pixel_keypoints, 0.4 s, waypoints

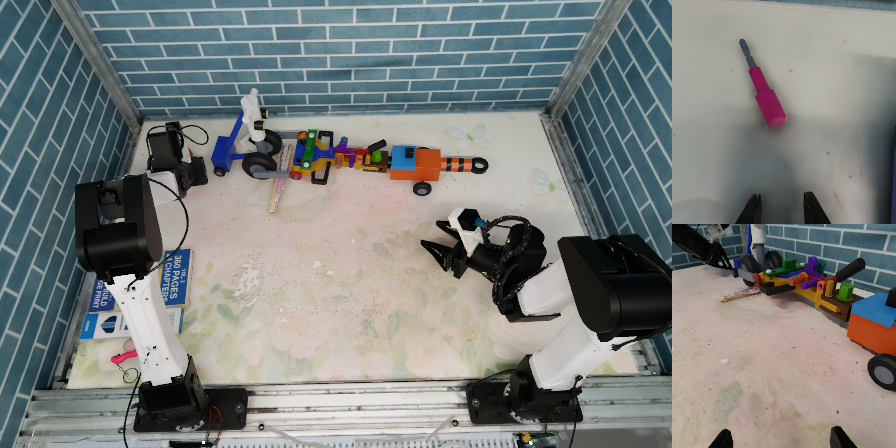R 204 22 861, -75 -41 51, 63 -67 39, 55. L -365 -139 1034, -13 -26 96, 98 -15 10, 26. Camera 833, -1 -51 -86

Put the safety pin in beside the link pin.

R651555500586536499608496501 L341415497362395493340400493
